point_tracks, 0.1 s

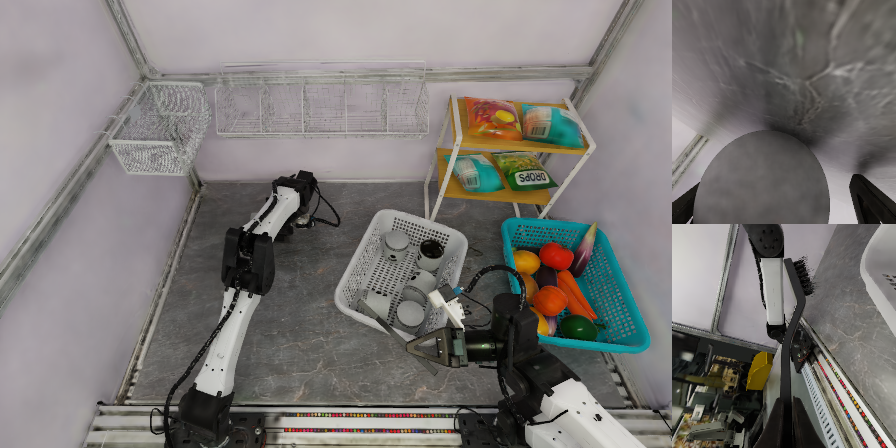R 148 236 660, -99 8 14, 16 29 94, 8. L -203 6 1055, -57 30 76, 10 95 -30, 90. Camera 852, -2 -63 -78
0: (478.7, 345.4, 0.643)
1: (413.5, 347.8, 0.647)
2: (412.8, 347.1, 0.674)
10: (287.6, 213.2, 0.964)
11: (270.3, 243.3, 1.039)
12: (268.7, 209.3, 1.072)

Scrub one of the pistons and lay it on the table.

0: (478.7, 345.4, 0.643)
1: (413.4, 347.7, 0.651)
2: (412.9, 347.2, 0.670)
10: (287.8, 210.2, 0.956)
11: (270.7, 239.4, 1.036)
12: (269.0, 204.7, 1.064)
